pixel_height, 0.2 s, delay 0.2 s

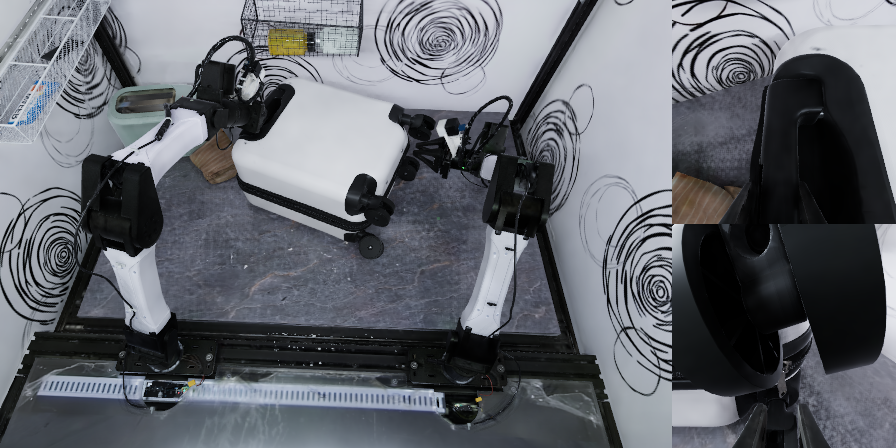R 229 788 694, -91 14 38, 39 0 92, 23. L -178 691 725, 32 63 70, 91 0 -41, 29. Camera 894, 1 86 51, 100 -2 0

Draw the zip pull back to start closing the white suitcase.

R417151100500501502499 L258112203500500500494
